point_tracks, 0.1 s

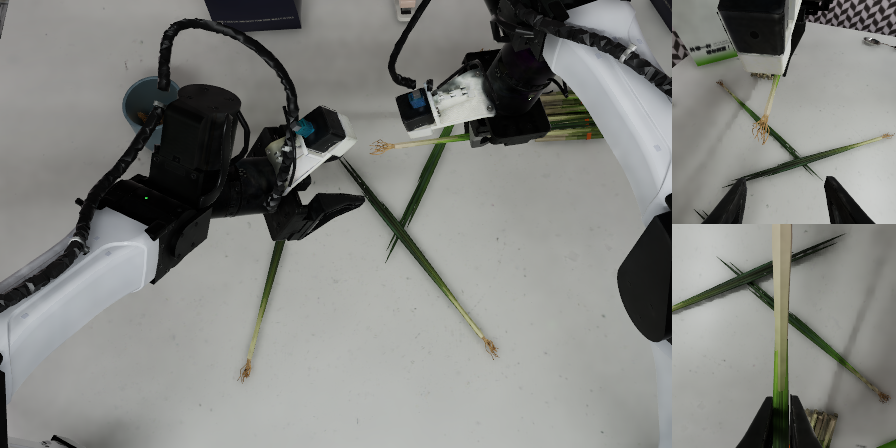R 160 -101 832, -17 38 91, -24 -91 34, 8. L 6 -49 796, 84 -10 54, 33 88 -35, 57. Camera 876, -6 -35 -93
0: (520.4, 73.8, 0.723)
1: (482.0, 145.0, 0.827)
2: (474.4, 123.2, 0.837)
10: (240.6, 187.1, 0.731)
11: (354.3, 209.6, 0.782)
12: (330.0, 148.1, 0.809)

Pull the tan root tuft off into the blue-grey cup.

0: (519.0, 79.0, 0.728)
1: (481.1, 152.8, 0.830)
2: (472.9, 134.2, 0.839)
10: (267.9, 174.0, 0.733)
11: (380.7, 186.9, 0.778)
12: (361.6, 139.6, 0.800)
